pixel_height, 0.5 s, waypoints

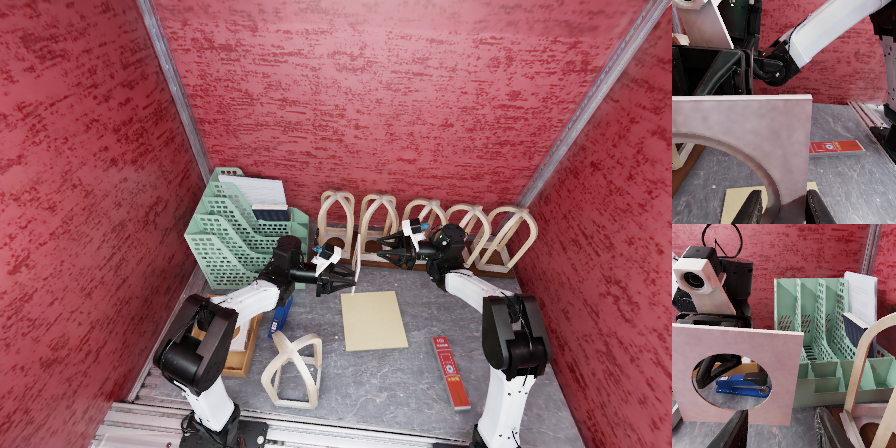R 151 622 507, -100 -1 8, 8 -1 100, 39. L 61 644 416, 99 7 -7, -7 -6 -100, 24. Camera 872, 2 72 69, 100 -3 0

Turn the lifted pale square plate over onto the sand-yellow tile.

R382248247500500500499 L356273245505501491476
